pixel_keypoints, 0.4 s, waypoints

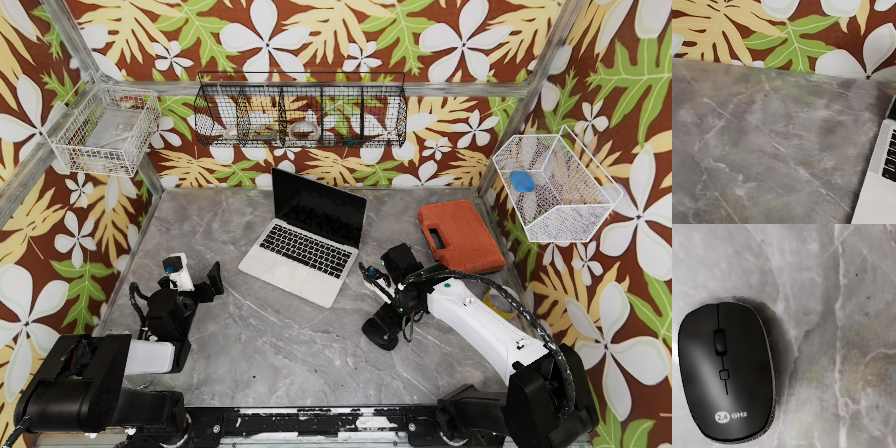R 143 216 830, -9 45 89, 71 -60 38, 81. L -352 113 879, -2 -66 75, 99 -10 -6, 94. Camera 885, 0 -62 -78

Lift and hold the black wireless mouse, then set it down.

R565618493545672476567629484
